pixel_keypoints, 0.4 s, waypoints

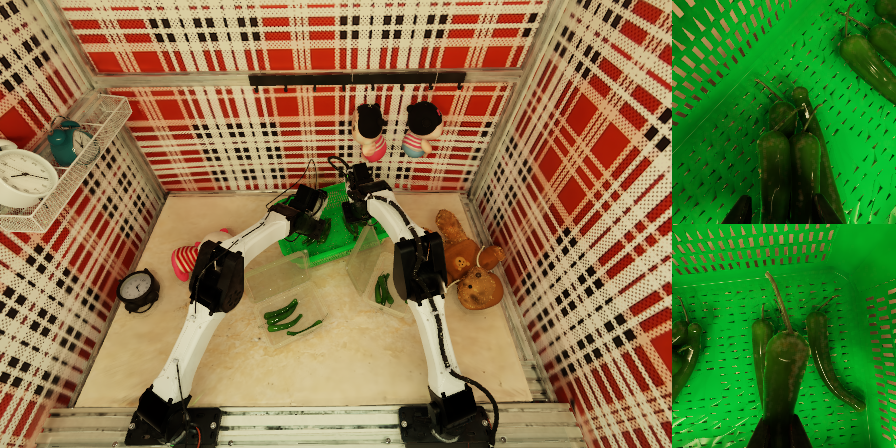R 63 -24 1049, -11 22 97, 96 -22 16, 12. L -64 14 1069, 25 13 96, 89 36 -28, 36. Camera 877, -1 -64 -77

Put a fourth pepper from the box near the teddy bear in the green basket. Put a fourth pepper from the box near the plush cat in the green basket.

R521482550507496543522490547 L455487411480503417462491423
